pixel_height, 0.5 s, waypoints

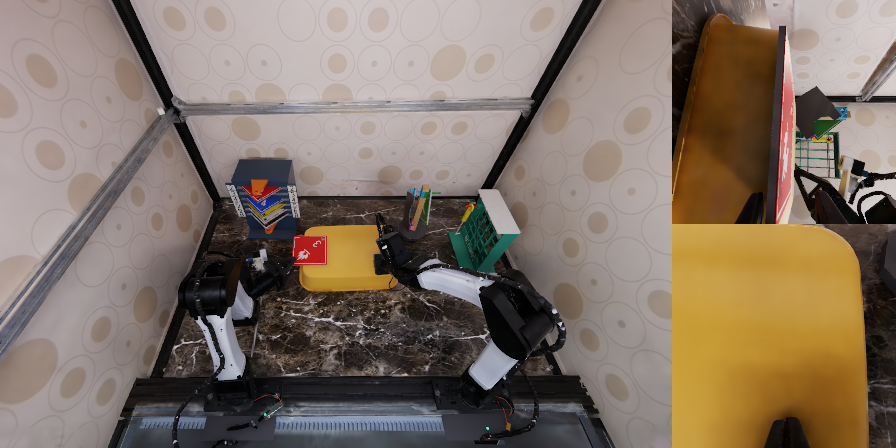R 156 795 508, -10 74 67, 99 2 13, 0. L -151 797 491, 72 10 69, 9 -99 5, 32. Camera 879, -1 77 64, 100 1 0

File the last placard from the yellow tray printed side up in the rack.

R385261077497499498500 L294262075497496499494
